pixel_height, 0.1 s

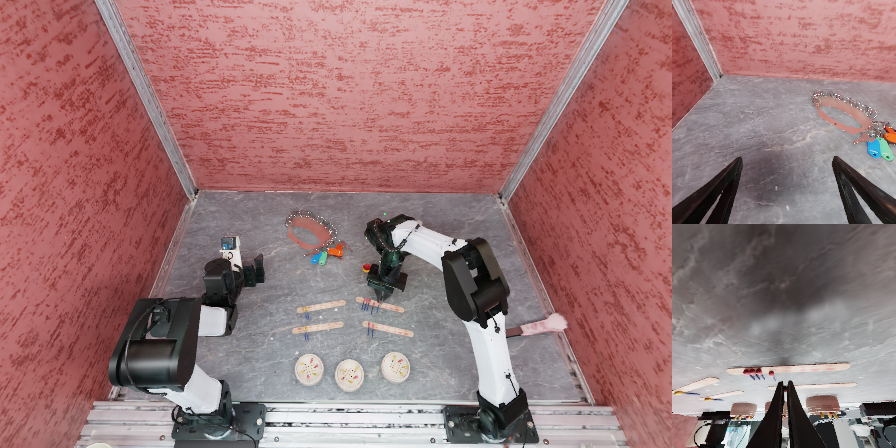R 140 851 426, -11 95 -30, 94 0 -34, 4. L -249 783 513, 3 37 93, 100 -7 0, 92. Camera 882, 1 77 63, 100 -1 0

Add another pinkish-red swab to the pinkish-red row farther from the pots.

R380299023501500499496 L244258099500500500501
